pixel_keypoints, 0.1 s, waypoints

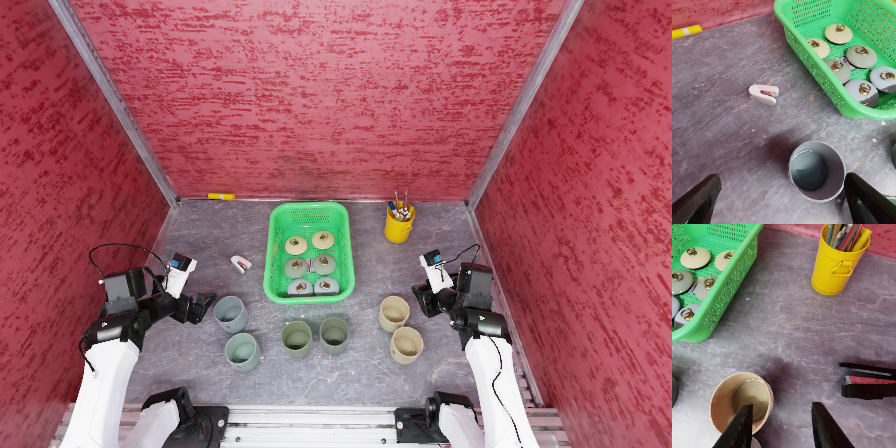R 225 163 811, -30 -12 95, 92 -29 25, 37. L -353 168 797, 31 -13 94, 91 33 -26, 88. Camera 923, 1 -62 -78

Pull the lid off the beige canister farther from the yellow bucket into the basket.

R620626492577608488598594494 L323626500381613499345587502
